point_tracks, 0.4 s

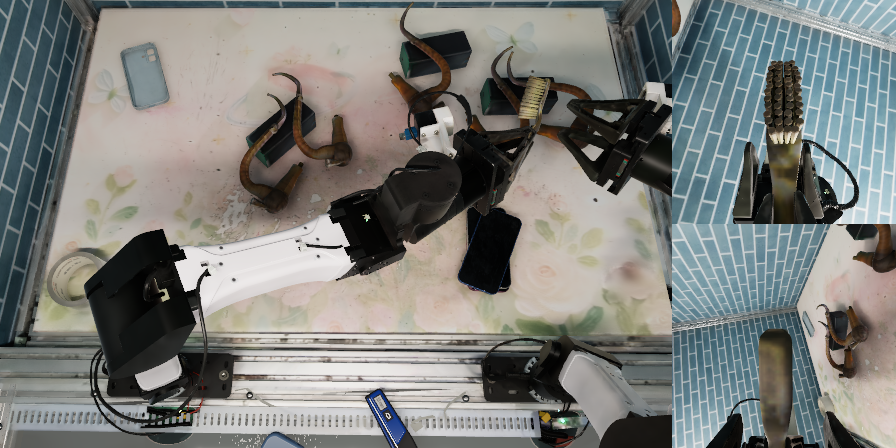R 298 -128 610, -71 -53 46, 14 53 84, 50. L 232 -103 600, 82 -54 20, -15 -54 -83, 14. Camera 843, -1 -34 -94
0: (672.4, 167.3, 0.555)
1: (581.2, 101.2, 0.581)
2: (566.5, 140.5, 0.639)
10: (449.2, 191.1, 0.576)
11: (526.8, 130.4, 0.586)
12: (522.1, 149.2, 0.614)

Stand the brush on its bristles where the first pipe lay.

0: (672.5, 167.1, 0.555)
1: (581.5, 100.8, 0.580)
2: (566.6, 140.4, 0.639)
10: (450.1, 190.8, 0.579)
11: (525.3, 134.0, 0.596)
12: (522.6, 145.1, 0.613)
